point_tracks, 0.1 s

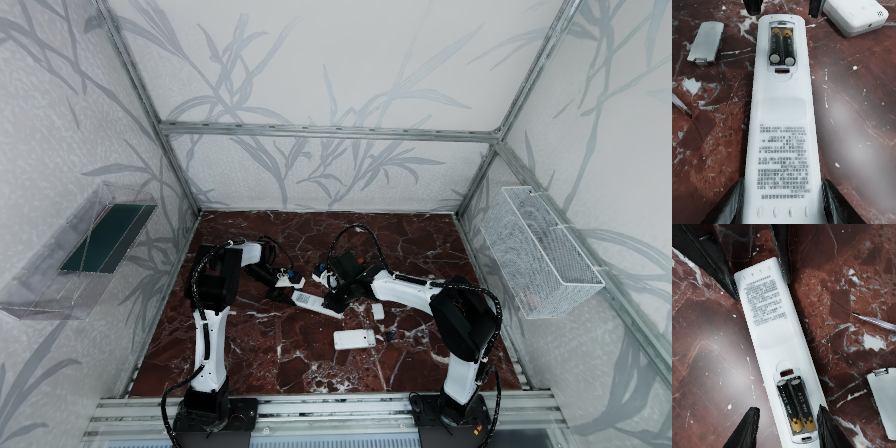R -19 246 895, -49 45 74, 56 -49 67, 39. L -136 247 950, 70 63 34, -29 69 -67, 49. Camera 894, 5 -66 -75
0: (350.0, 290.6, 0.805)
1: (324.8, 307.3, 0.875)
2: (335.4, 294.7, 0.914)
10: (268.4, 276.8, 0.909)
11: (291.9, 305.7, 0.928)
12: (299.7, 288.3, 0.973)

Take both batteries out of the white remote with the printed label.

0: (350.0, 290.6, 0.809)
1: (325.1, 307.2, 0.878)
2: (330.7, 293.1, 0.913)
10: (267.0, 278.0, 0.914)
11: (289.3, 306.0, 0.940)
12: (296.2, 291.5, 0.979)
